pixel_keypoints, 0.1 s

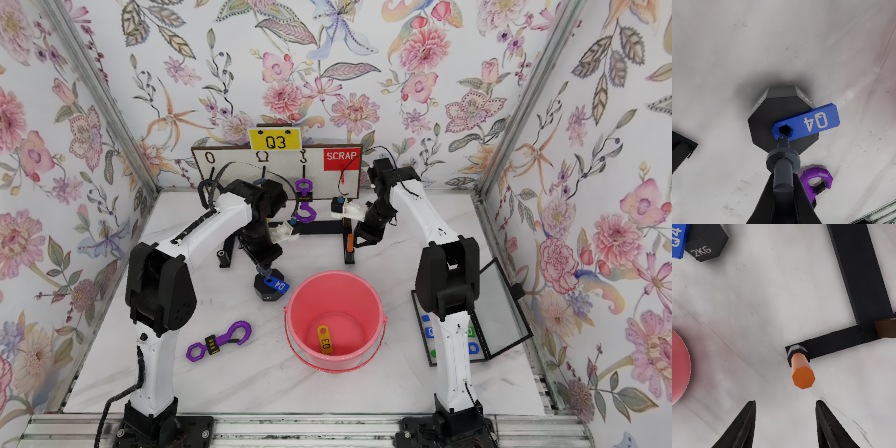R 62 37 936, -40 54 74, 26 -71 66, 43. L -183 103 897, -1 65 76, 66 57 -49, 11. Camera 880, 1 -64 -77

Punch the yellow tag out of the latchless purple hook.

R546480505520531502525502507 L423516501433564502427556498
